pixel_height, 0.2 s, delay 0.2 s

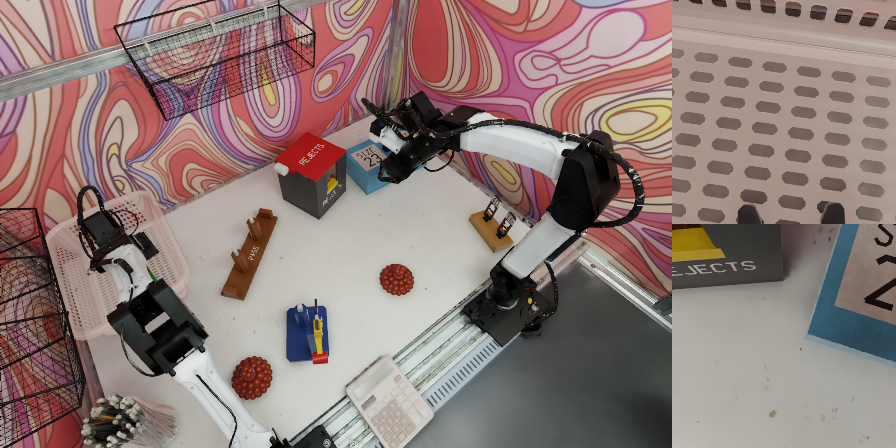R 128 638 623, -41 85 33, 64 1 77, 57. L -545 782 462, -42 79 44, 73 0 69, 63. Camera 805, -1 81 58, 100 1 0

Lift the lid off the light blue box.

R396144155500528498505 L133255023500500500501
